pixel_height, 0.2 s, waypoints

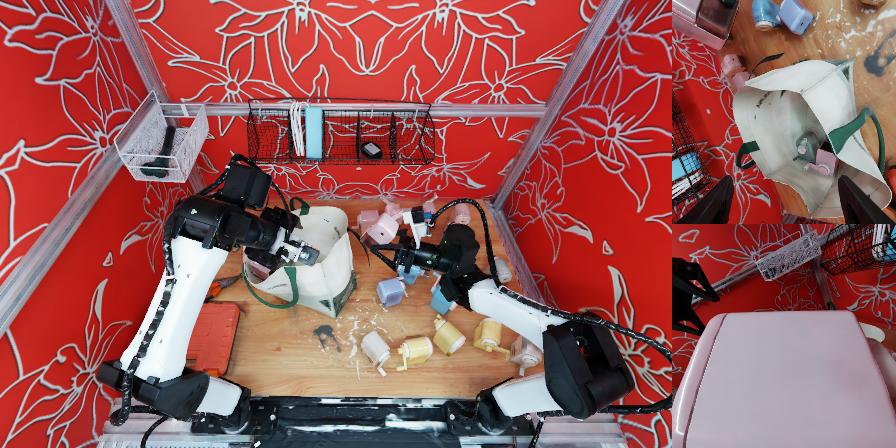R 107 604 461, -94 2 33, 31 41 86, 63. L -97 534 409, 39 82 42, -41 57 -72, 74. Camera 880, 0 76 65, 100 0 0

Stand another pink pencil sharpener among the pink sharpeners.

R393234228497510473460 L267230352511466516499
